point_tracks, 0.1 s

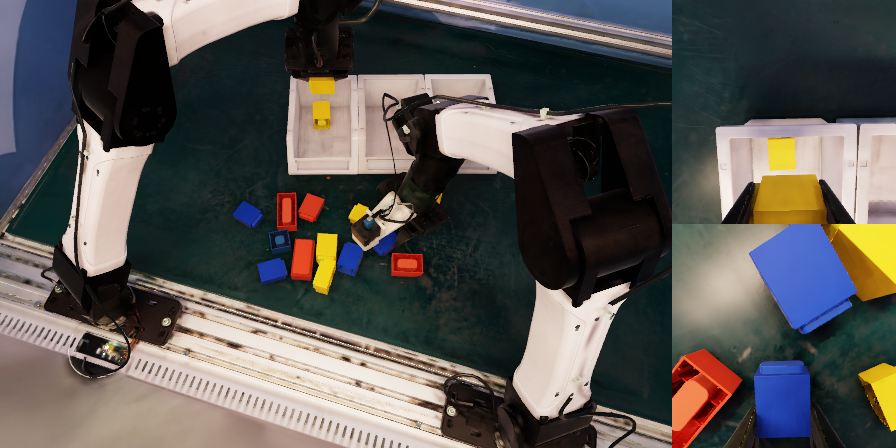R 95 16 752, -26 61 75, -62 -70 35, 31. L -24 -253 768, 1 13 99, 100 0 -1, 42. Camera 699, -1 -44 -90
0: (422.8, 185.5, 0.662)
1: (403.8, 245.0, 0.743)
2: (383.2, 223.1, 0.761)
10: (318.4, 36.3, 0.649)
11: (340.0, 74.2, 0.768)
12: (303.5, 74.4, 0.768)

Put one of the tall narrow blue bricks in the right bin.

0: (428.4, 172.2, 0.625)
1: (401.5, 230.0, 0.711)
2: (393.0, 221.1, 0.718)
10: (318.4, 36.2, 0.649)
11: (327.8, 74.2, 0.768)
12: (315.9, 74.3, 0.768)
